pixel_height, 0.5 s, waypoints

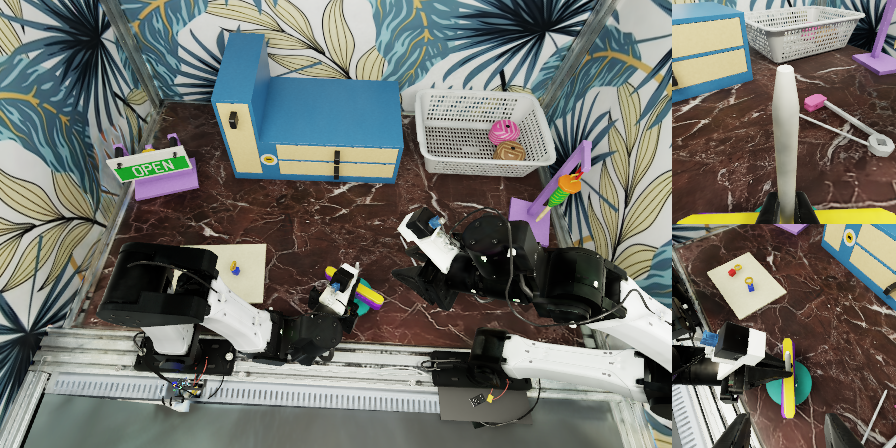R 128 572 273, -67 62 42, 54 1 84, 41. L 53 745 313, 53 22 82, 84 0 -55, 7. Camera 848, 2 86 52, 100 -2 0

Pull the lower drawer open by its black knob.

R389239261505518507501 L352280114500501505493
